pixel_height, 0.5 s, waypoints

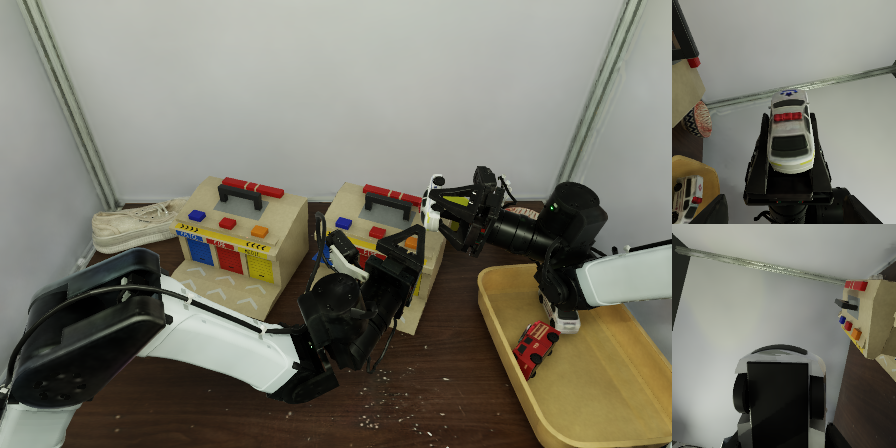R 155 398 542, -91 -11 39, -2 97 23, 39. L 113 419 468, 55 -19 82, 2 -97 -24, 65. Camera 669, 0 63 78, 100 0 0

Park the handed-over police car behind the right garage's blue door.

R435205273500500500461 L428227262496504482501
